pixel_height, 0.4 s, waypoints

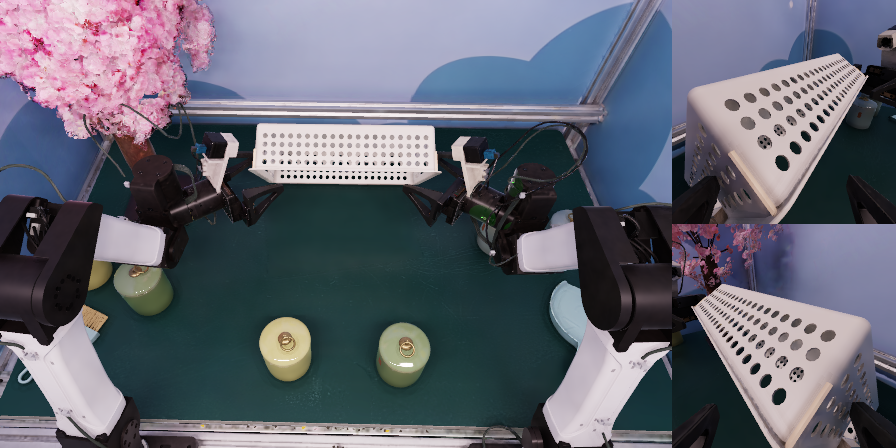R 159 569 538, -79 2 61, 61 1 79, 94. L -126 569 538, 83 4 56, 56 -3 -83, 94. Camera 751, 0 80 60, 100 0 0

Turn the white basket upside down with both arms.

R417226133465480485501 L268222138468515516501
